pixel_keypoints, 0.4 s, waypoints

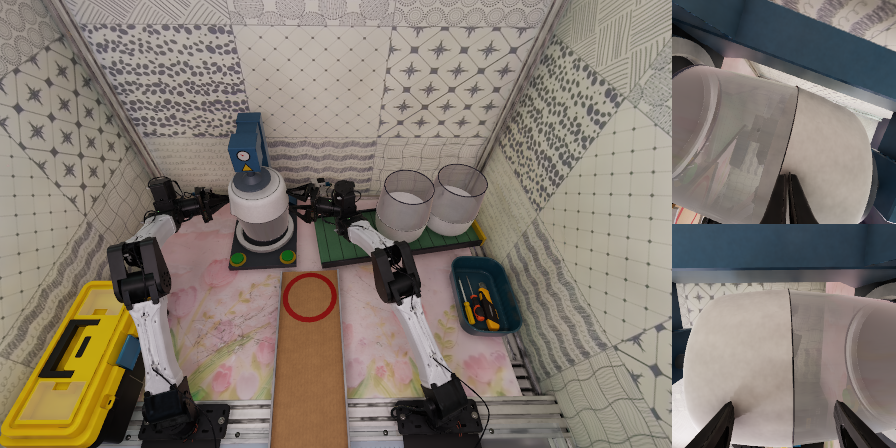R -143 -75 990, -98 -17 12, -2 64 77, 73. L -346 -81 988, 91 -26 32, -6 -85 -53, 4. Camera 889, 1 -63 -77

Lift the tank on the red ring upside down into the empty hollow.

R485477489446454479449486489 L361475498399461490401466485
